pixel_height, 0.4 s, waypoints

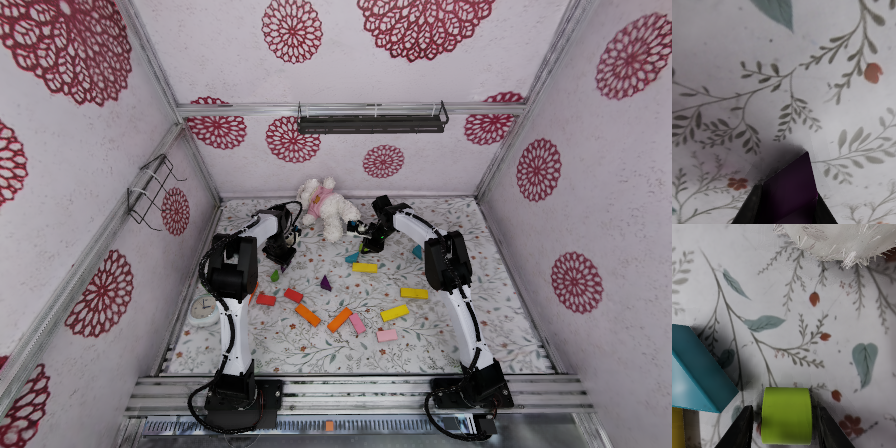R 100 869 611, -44 89 8, 19 1 98, 42. L -202 868 539, 0 100 -1, 87 0 -50, 29. Camera 887, -1 77 64, 100 1 0

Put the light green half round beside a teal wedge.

R365247017500500499498 L282259050500500500493
